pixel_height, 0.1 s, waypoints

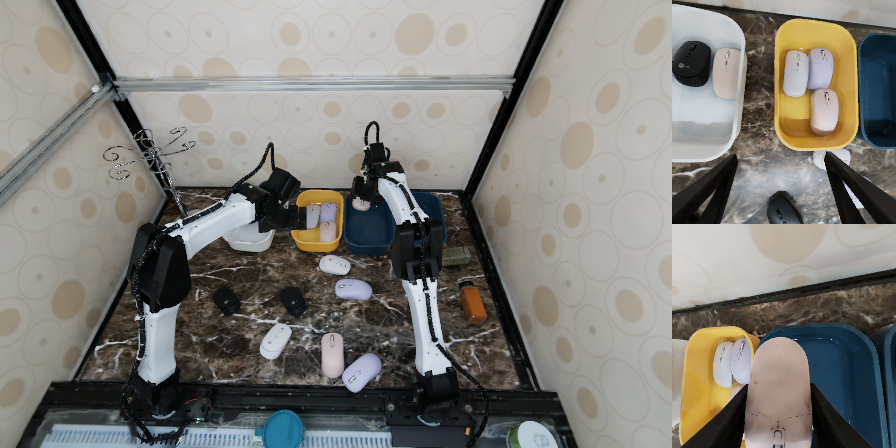R 83 736 761, -21 83 51, 96 28 -7, 58. L -146 717 623, 12 87 48, 99 -12 -3, 91. Camera 858, 0 75 66, 100 0 0

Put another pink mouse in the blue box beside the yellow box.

R361205072499499499486 L281249141488519506494
